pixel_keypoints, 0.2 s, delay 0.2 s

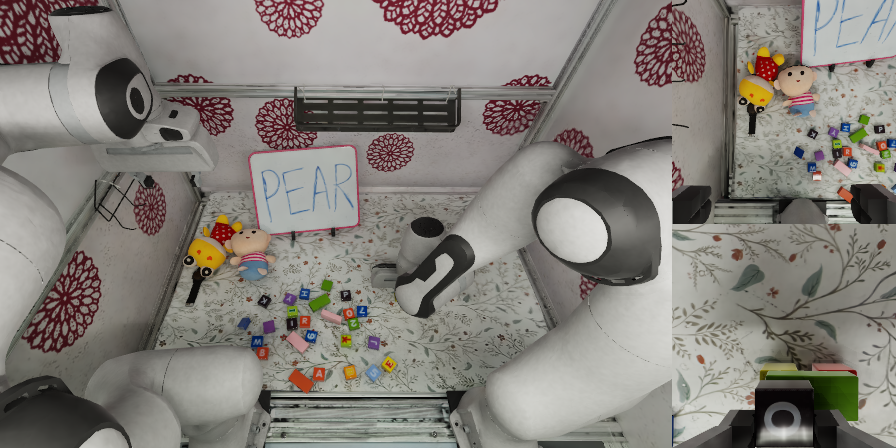R 196 186 911, -1 64 77, 100 1 0, 29. L -315 -83 613, 0 64 77, 100 -1 1, 78. Camera 888, 0 -64 -77

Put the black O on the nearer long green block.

R575564504561597504575598504 L308355500363436500309436500
